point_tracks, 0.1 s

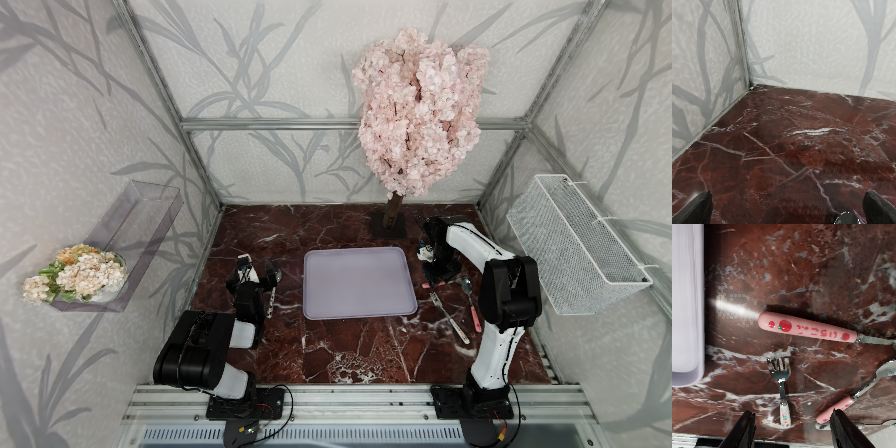R 337 193 897, 13 77 62, 92 -33 22, 45. L -274 140 888, -28 -62 73, 96 -23 18, 94. Camera 890, -1 -64 -77
0: (443.2, 257.3, 0.823)
1: (430.8, 286.9, 0.890)
2: (447.5, 279.3, 0.904)
10: (253.5, 297.7, 0.800)
11: (268.7, 263.0, 0.898)
12: (233.1, 272.1, 0.878)

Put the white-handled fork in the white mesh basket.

0: (442.6, 258.6, 0.817)
1: (431.9, 291.0, 0.874)
2: (448.2, 283.0, 0.891)
